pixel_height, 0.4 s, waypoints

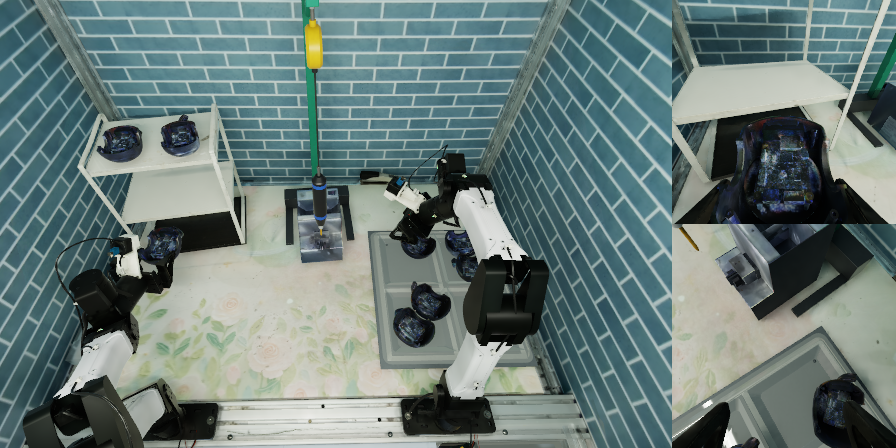R 171 695 555, -51 81 29, 51 1 86, 84. L -422 702 464, 13 20 97, 99 -4 -13, 76. Camera 896, 1 78 62, 100 -1 0

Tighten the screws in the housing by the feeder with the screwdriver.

R375215254519489537500 L197269166504540502488
